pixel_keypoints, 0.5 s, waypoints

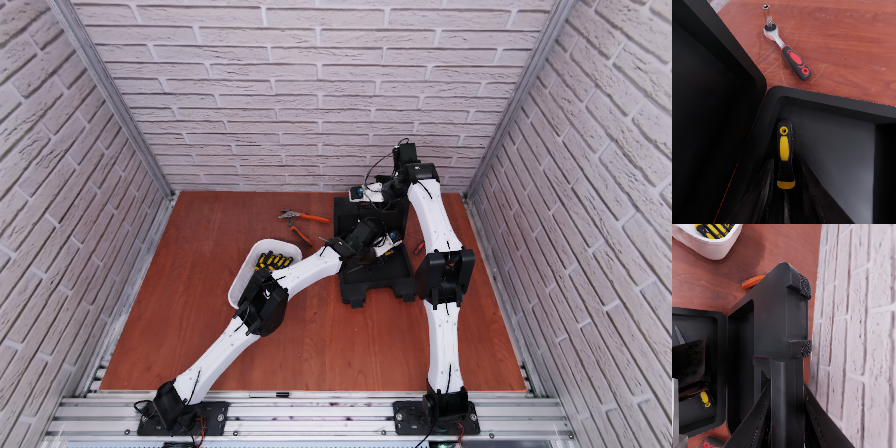R 100 -70 959, -51 19 84, -10 -98 16, 24. L 149 107 1034, 57 13 81, 42 80 -43, 24. Camera 901, 2 -62 -79

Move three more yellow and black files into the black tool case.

R559449500534474501532457499 L498546379522555398514538398
